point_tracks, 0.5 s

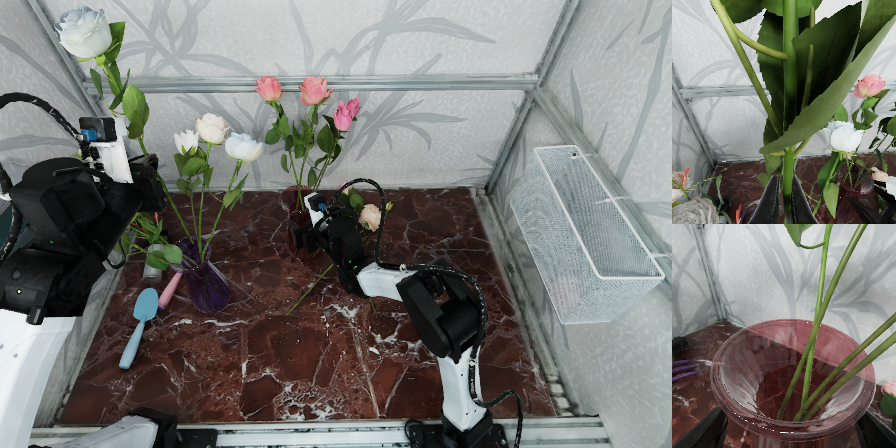R -77 -21 922, -57 -55 61, 82 -45 36, 87. L -306 -102 589, 5 -68 73, 100 4 -3, 8. Camera 882, 0 -63 -78
0: (332.4, 243.2, 0.849)
1: (287.8, 225.1, 0.903)
2: (323.3, 206.6, 0.941)
10: (111.9, 209.4, 0.502)
11: (157.1, 161.6, 0.588)
12: (140.2, 161.0, 0.589)

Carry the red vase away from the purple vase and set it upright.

0: (325.0, 237.1, 0.879)
1: (289.1, 218.2, 0.943)
2: (310.9, 207.0, 0.967)
10: (127.9, 237.4, 0.560)
11: (156.4, 189.4, 0.648)
12: (145.1, 190.0, 0.647)
